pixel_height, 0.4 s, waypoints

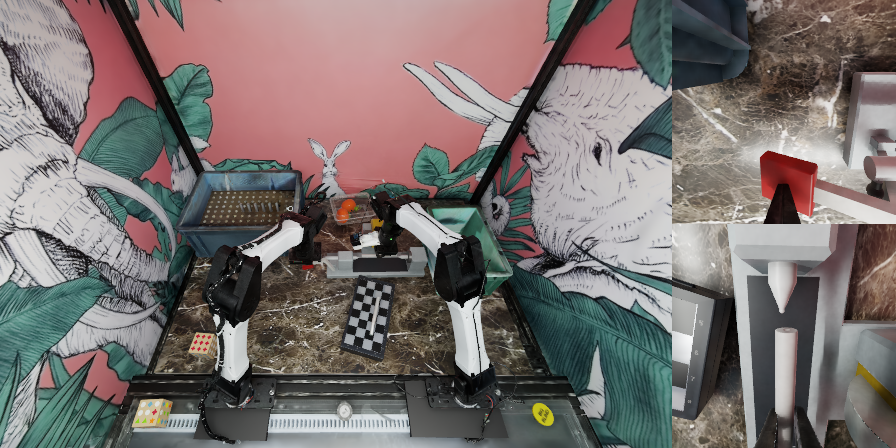R 152 792 522, -12 99 -1, -3 1 100, 11. L -98 794 492, -3 99 16, 100 3 2, 0. Camera 879, 0 77 64, 100 0 0

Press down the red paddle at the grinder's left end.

R380255082500500500489 L309266059498501498500
